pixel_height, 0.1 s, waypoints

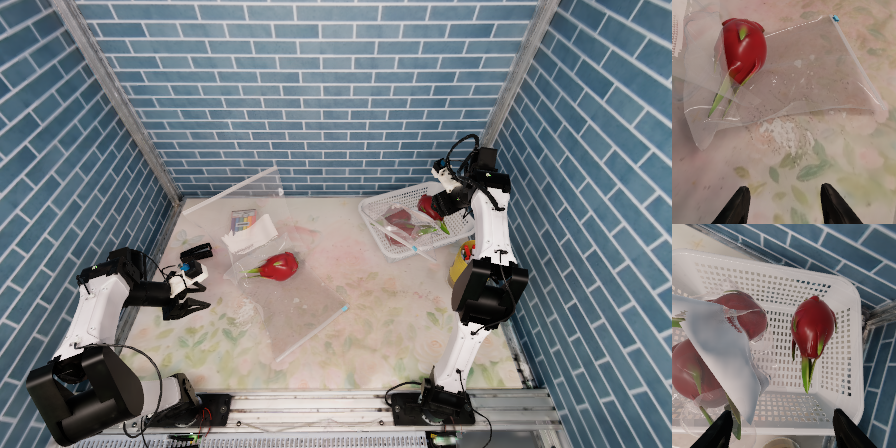R 321 650 626, -13 80 58, 89 -17 42, 67. L -345 725 354, 63 72 29, 43 -2 -90, 50. Camera 889, 0 77 64, 100 0 0

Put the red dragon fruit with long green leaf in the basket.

R435199271511490504527 L203297164499500500499
